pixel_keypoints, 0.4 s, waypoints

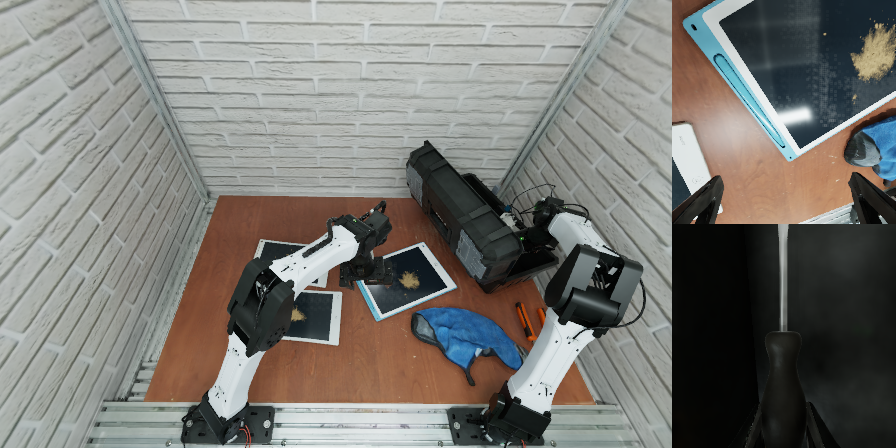R 484 79 883, -38 31 87, 92 2 40, 30. L 93 169 777, 25 65 72, 96 -10 -25, 91. Camera 800, 1 -64 -77

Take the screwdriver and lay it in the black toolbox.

R679537540640553531647554528 L525555500555589499513592501
